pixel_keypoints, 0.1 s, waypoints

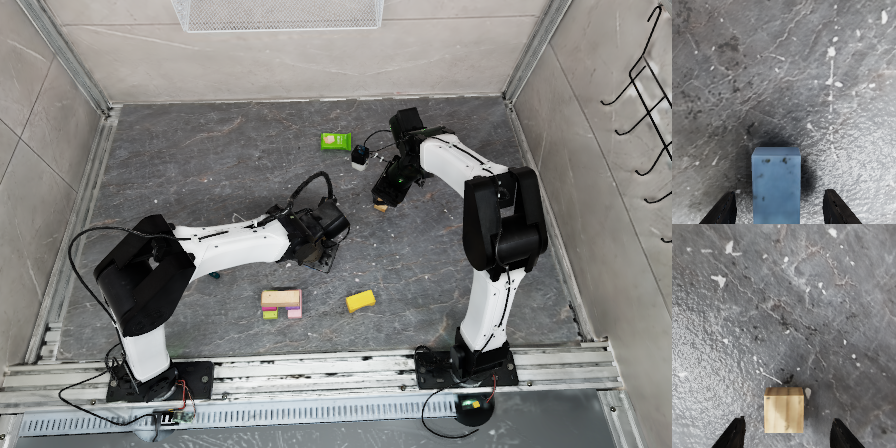R 112 -74 957, -30 31 90, 47 -77 43, 50. L -46 67 909, 9 18 98, 93 34 -15, 51. Camera 862, 1 -47 -88

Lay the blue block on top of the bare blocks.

R569422500540472498553436501 L470538513494555510464538512
